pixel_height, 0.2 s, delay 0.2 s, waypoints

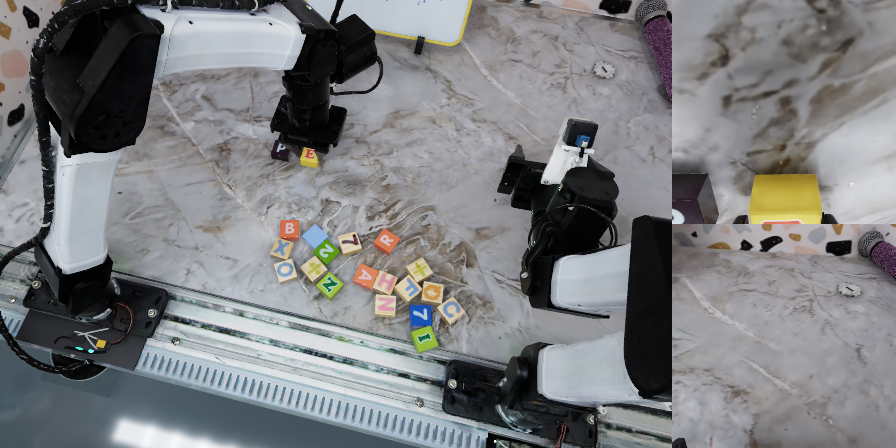R 322 615 385, 25 32 91, 97 -8 -24, 94. L -40 669 431, -2 100 -1, 97 1 -26, 30. Camera 697, 0 91 41, 100 0 0

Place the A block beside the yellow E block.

R552158082 L311146048500500500511
